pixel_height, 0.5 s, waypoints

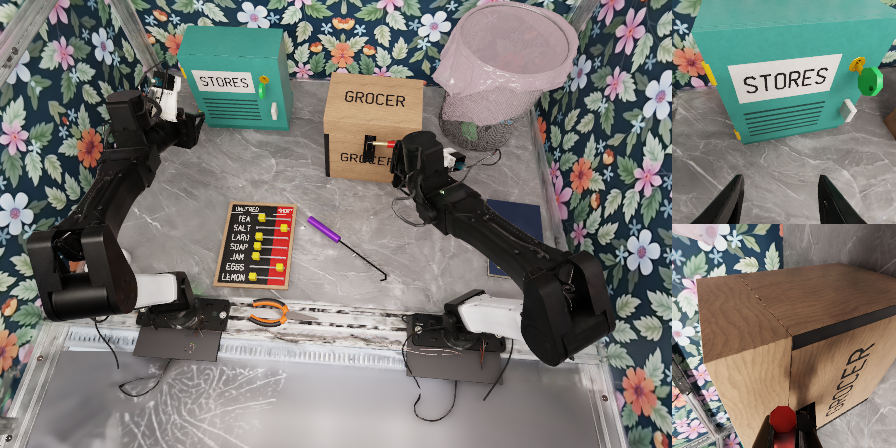R 142 678 539, -12 44 89, -4 90 -44, 14. L -324 659 611, 25 44 86, 96 0 -28, 49. Camera 878, 0 89 46, 100 0 0

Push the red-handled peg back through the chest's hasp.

R396147199499502502486 L190116218500500500501
